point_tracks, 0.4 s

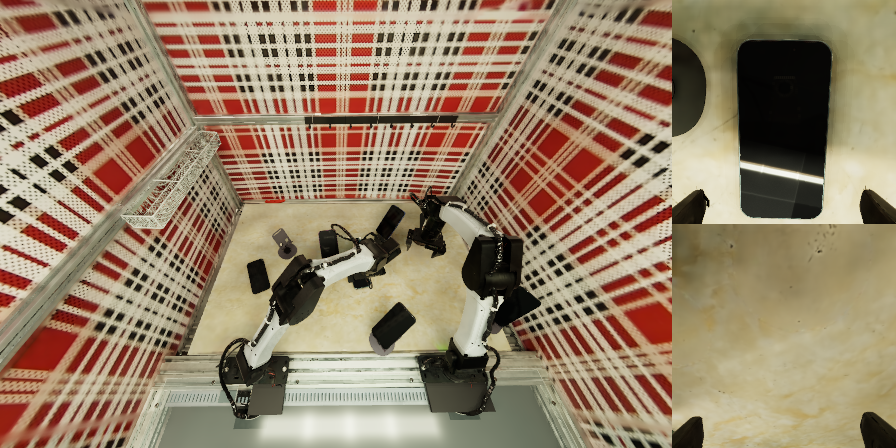R 341 110 818, -3 70 71, 93 28 -24, 93. L 101 187 800, -8 36 93, 97 -17 15, 93. Camera 799, 0 -63 -77
0: (431.4, 231.1, 0.733)
1: (406.5, 246.9, 0.832)
2: (435.3, 255.8, 0.804)
10: (368.6, 266.3, 0.688)
11: (375.2, 268.6, 0.808)
12: (347.8, 274.5, 0.791)

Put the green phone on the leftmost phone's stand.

0: (431.4, 231.1, 0.733)
1: (406.4, 246.9, 0.832)
2: (435.4, 255.8, 0.804)
10: (365.4, 267.3, 0.725)
11: (372.7, 267.9, 0.845)
12: (346.1, 273.5, 0.831)
